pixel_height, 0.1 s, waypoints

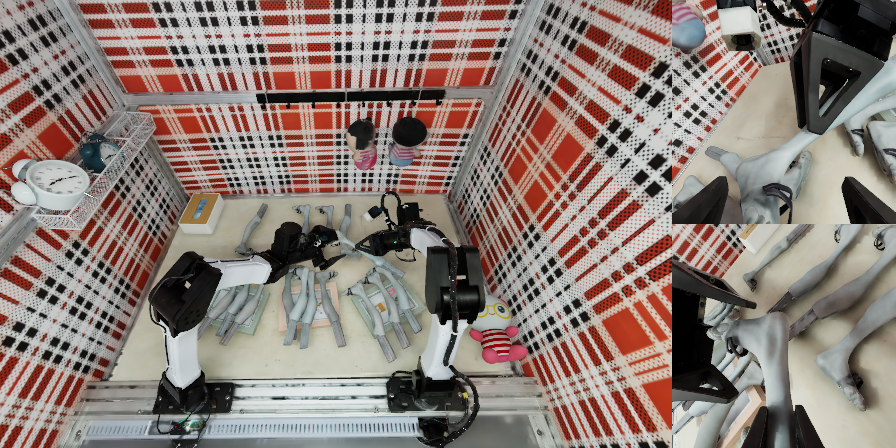R 67 753 533, -85 49 19, 47 56 68, 20. L -8 739 531, 83 33 46, 33 38 -86, 79. Camera 876, -1 77 64, 100 2 0

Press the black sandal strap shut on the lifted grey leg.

R361246123499500499482 L337243136498496501501
